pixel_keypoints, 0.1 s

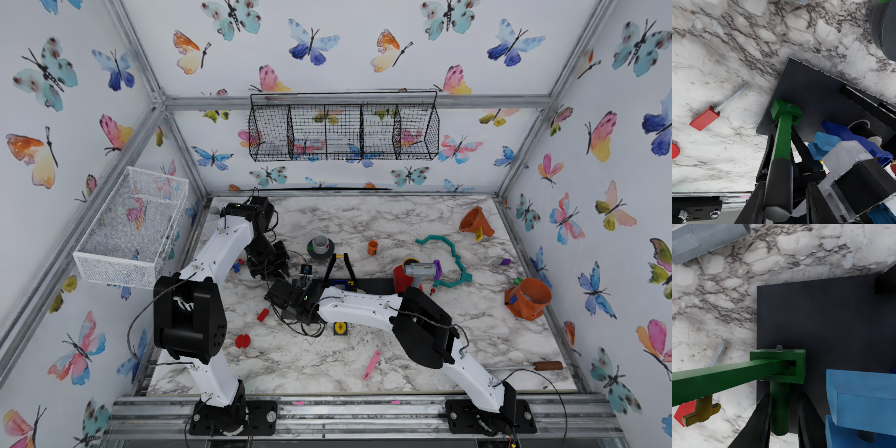R -108 239 907, -20 19 96, 97 14 17, 22. L -147 140 843, 29 64 71, 87 -48 7, 29. Camera 881, 0 -63 -77

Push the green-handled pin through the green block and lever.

R468628488455622488472625490 L425539501456569501437585500
